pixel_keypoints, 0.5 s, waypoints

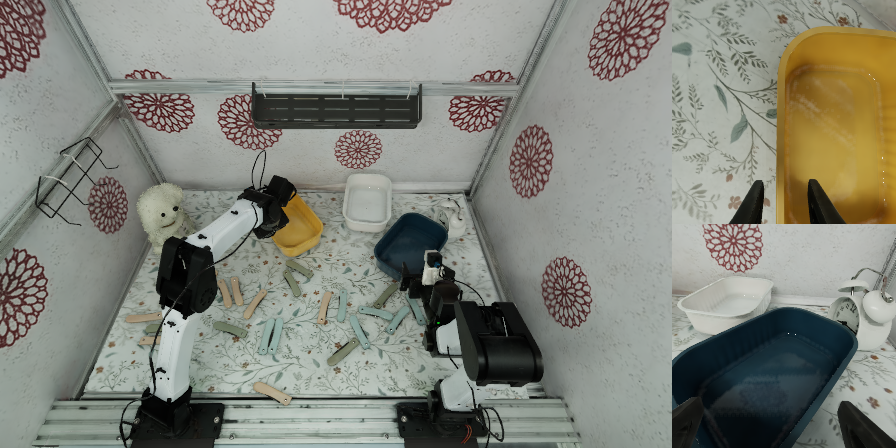R 242 118 911, -4 -62 79, 100 -4 3, 95. L -211 8 1003, -22 19 96, 82 -50 28, 30. Camera 879, 1 -64 -77

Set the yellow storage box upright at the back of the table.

L435502539439509533428519535
